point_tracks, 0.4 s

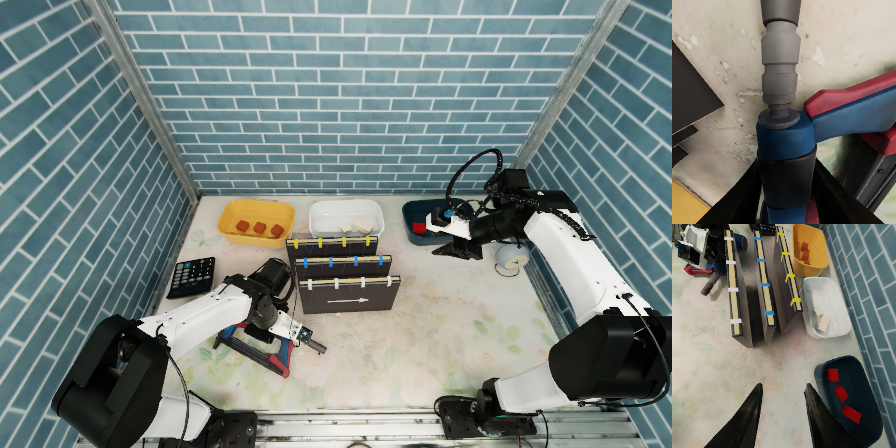R 238 44 696, -63 28 73, 13 -88 45, 45. L -161 266 769, 4 54 84, -39 78 -48, 47. Camera 800, 1 -64 -77
0: (488.2, 229.3, 0.609)
1: (437.5, 255.6, 0.682)
2: (436.8, 230.6, 0.711)
10: (262.9, 313.0, 0.668)
11: (267.7, 338.8, 0.753)
12: (280.5, 314.3, 0.786)

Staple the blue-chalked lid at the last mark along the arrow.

0: (497.4, 230.7, 0.608)
1: (448.4, 254.3, 0.695)
2: (445.2, 227.8, 0.711)
10: (259.7, 317.2, 0.663)
11: (266.9, 337.7, 0.752)
12: (271.1, 329.8, 0.764)
